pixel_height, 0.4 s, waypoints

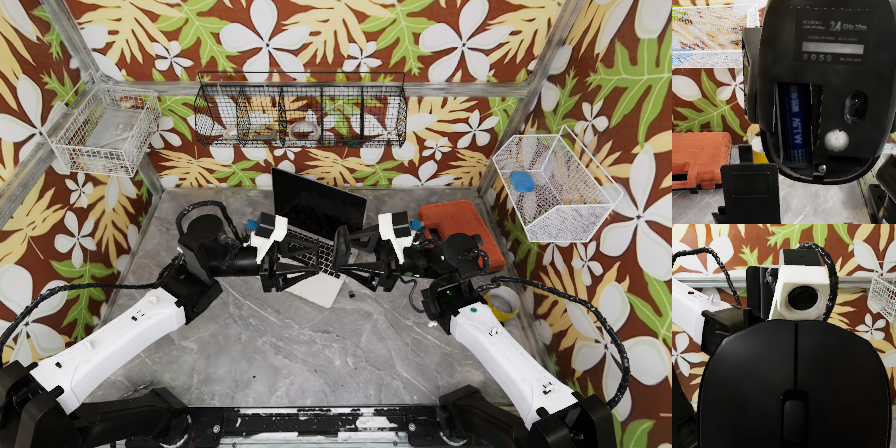R 16 500 332, -99 -13 3, 3 0 100, 56. L -42 535 344, 100 3 5, 6 -5 -100, 52. Camera 885, 0 78 62, 100 0 0

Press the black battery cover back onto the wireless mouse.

R344254384500500500459 L317259367507508495497
